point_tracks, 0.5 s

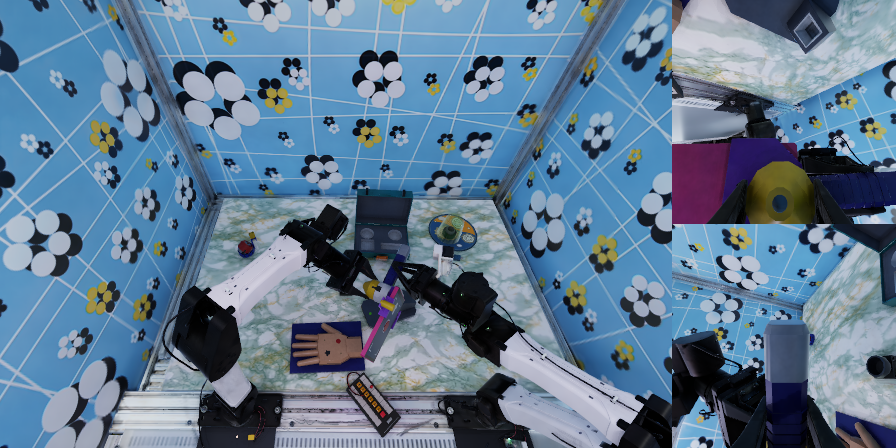R 153 109 737, -71 -45 54, 28 53 80, 25. L 79 153 731, 75 57 33, 49 -82 31, 45. Camera 883, 0 -64 -77
0: (442.3, 297.2, 0.672)
1: (397.2, 264.8, 0.719)
2: (399.3, 272.3, 0.755)
10: (331.2, 260.7, 0.692)
11: (374.7, 275.1, 0.741)
12: (362.5, 298.9, 0.721)

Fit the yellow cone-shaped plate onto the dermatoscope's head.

0: (442.9, 297.2, 0.670)
1: (398.5, 266.0, 0.725)
2: (399.3, 269.3, 0.742)
10: (325.0, 275.0, 0.684)
11: (370.9, 282.1, 0.728)
12: (368.2, 289.8, 0.729)
